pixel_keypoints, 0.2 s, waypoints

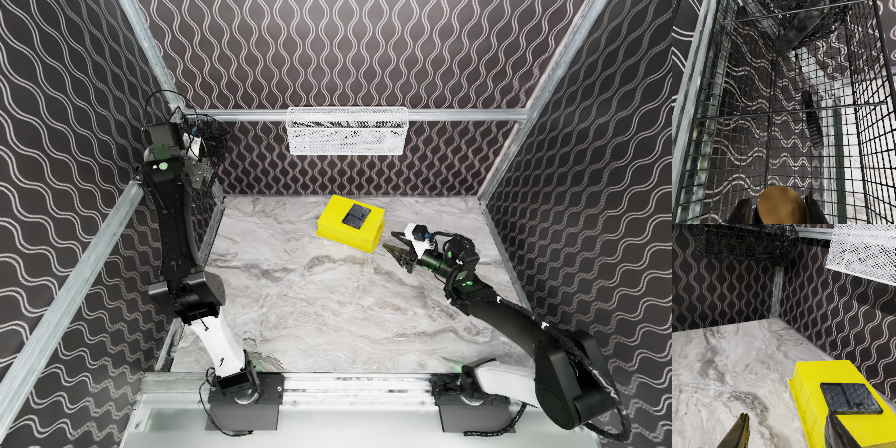R 155 47 781, -82 -41 41, 56 -71 41, 44. L -421 -150 775, -42 -18 89, 85 27 45, 30. Camera 902, 0 -62 -78

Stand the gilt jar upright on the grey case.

R588554513542537513555505493 L359414459376400455360396469
